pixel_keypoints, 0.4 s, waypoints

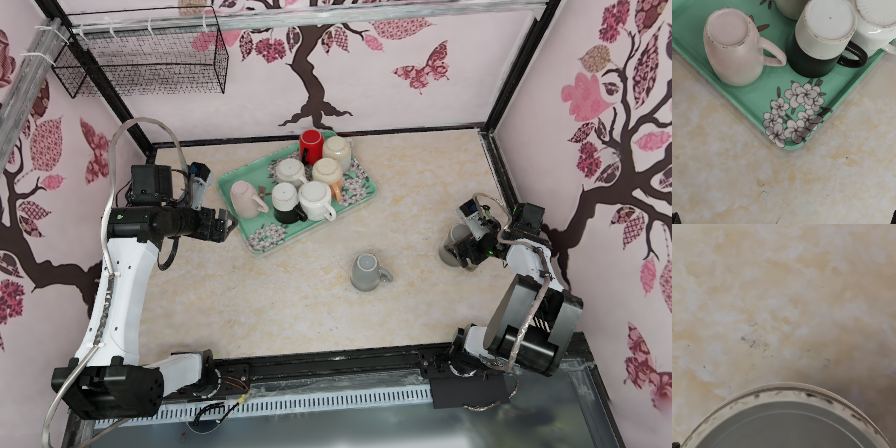R 331 39 967, -37 -10 92, 83 -49 28, 93. L -274 -12 823, 26 -5 96, 95 19 -24, 92. Camera 956, -2 -49 -87

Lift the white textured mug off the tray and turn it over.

R663517458609526462643490465 L342496500401499499356485501
